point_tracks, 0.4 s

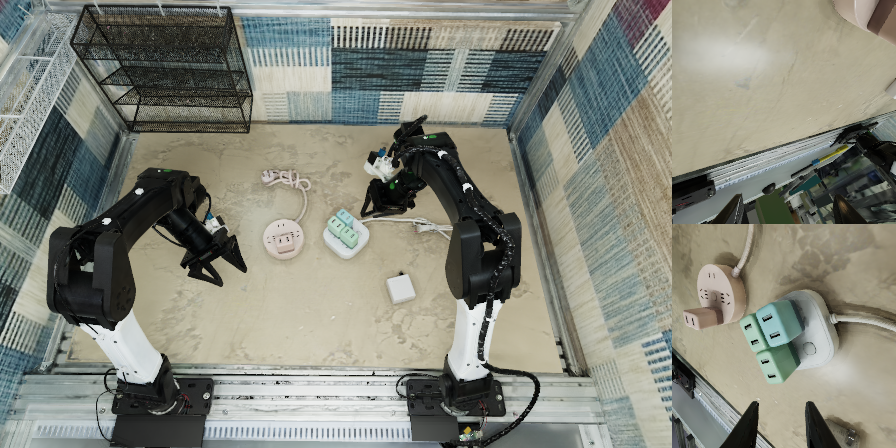R 80 -26 934, -52 46 72, 82 2 58, 29. L -227 108 875, 54 72 44, 84 -48 -24, 59. Camera 938, 1 -48 -88
0: (404.4, 185.0, 0.848)
1: (362.4, 212.2, 0.920)
2: (378.8, 213.1, 0.949)
10: (191.4, 234.3, 0.823)
11: (244.7, 265.6, 0.865)
12: (215.8, 282.4, 0.884)

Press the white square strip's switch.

done
